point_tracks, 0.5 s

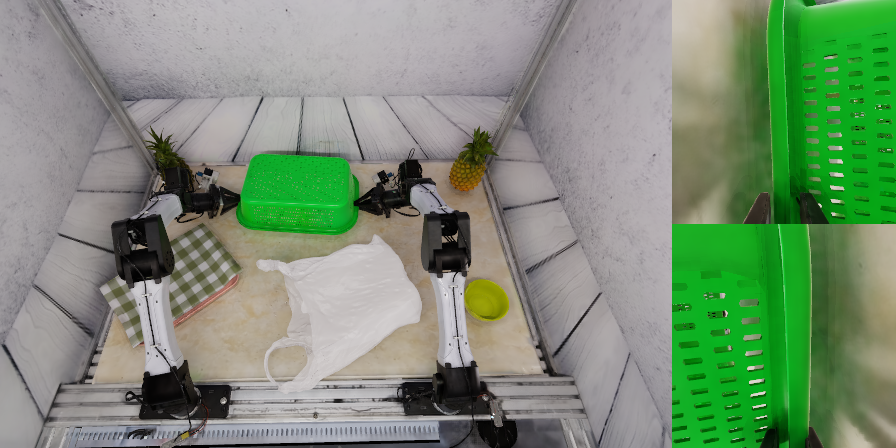R 72 -61 1104, -90 13 42, 42 56 71, 16. L -308 -76 1109, 82 -11 56, 44 -49 -75, 15. Camera 923, 0 -55 -83
0: (396.0, 198.3, 1.054)
1: (356.8, 201.1, 1.091)
2: (361.0, 208.0, 1.117)
10: (198.5, 202.5, 1.042)
11: (239.5, 196.7, 1.096)
12: (237.0, 202.7, 1.122)

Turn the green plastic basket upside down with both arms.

0: (394.7, 199.5, 1.067)
1: (356.4, 202.4, 1.108)
2: (360.2, 207.9, 1.131)
10: (200.5, 205.8, 1.048)
11: (241.2, 200.9, 1.103)
12: (238.9, 206.4, 1.126)
